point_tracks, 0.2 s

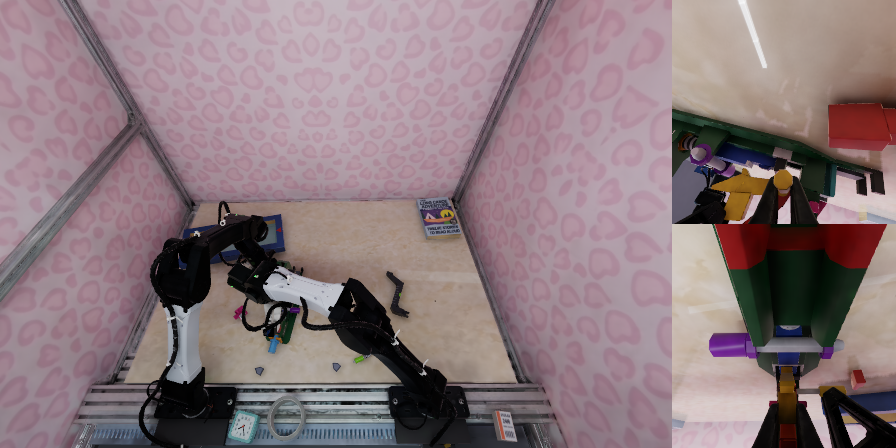R -159 219 872, 10 28 96, -98 -12 14, 13. L -198 189 939, 49 76 42, 17 -56 81, 10. Camera 884, -2 -64 -77
0: (272.5, 293.0, 0.758)
1: (289.8, 295.5, 0.870)
2: (279.6, 293.8, 0.875)
10: (254.9, 254.9, 0.888)
11: (278.2, 277.5, 0.951)
12: (275.2, 284.0, 0.927)

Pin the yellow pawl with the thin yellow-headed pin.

0: (272.5, 293.1, 0.758)
1: (287.8, 295.1, 0.871)
2: (281.6, 294.2, 0.874)
10: (256.4, 255.3, 0.888)
11: (279.2, 279.1, 0.946)
12: (277.2, 283.4, 0.930)
